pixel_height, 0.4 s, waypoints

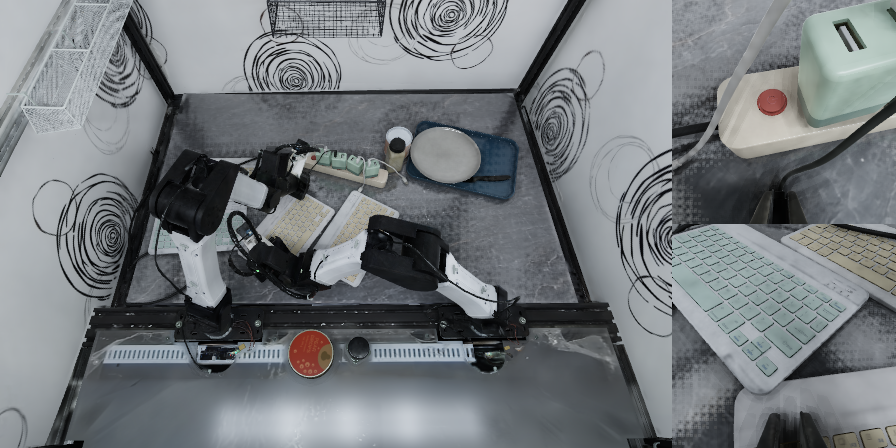R -219 837 358, -64 51 57, 67 0 74, 15. L -98 841 582, 39 65 65, 86 0 -51, 8. Camera 854, -1 89 45, 100 1 0

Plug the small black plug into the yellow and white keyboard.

R264250073500501504506 L307174014500500500518
